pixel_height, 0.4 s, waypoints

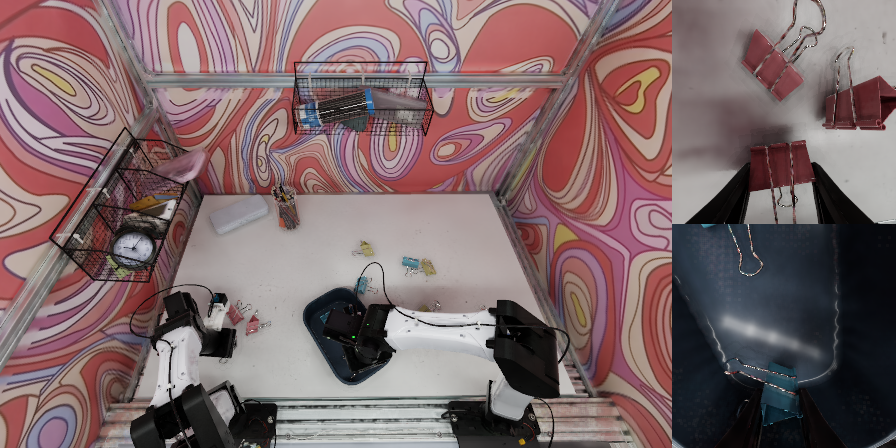R 66 834 247, -3 100 6, 94 1 33, 30. L -296 848 293, 10 96 28, 99 -8 -9, 50. Camera 884, 0 77 64, 100 0 0

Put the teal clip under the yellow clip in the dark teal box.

R364360050500500499484 L227342023504502497483
